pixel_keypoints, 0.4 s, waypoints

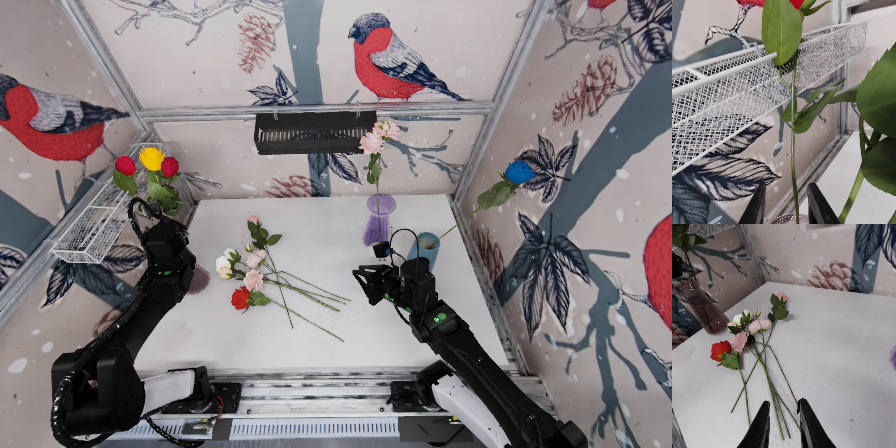R 63 127 730, -68 -27 68, 73 -33 60, 23. L -505 11 770, -72 -44 53, 69 -40 60, 30. Camera 871, -2 -64 -77

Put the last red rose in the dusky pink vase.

R561601500517578497530565503 L350564440339527447322538452
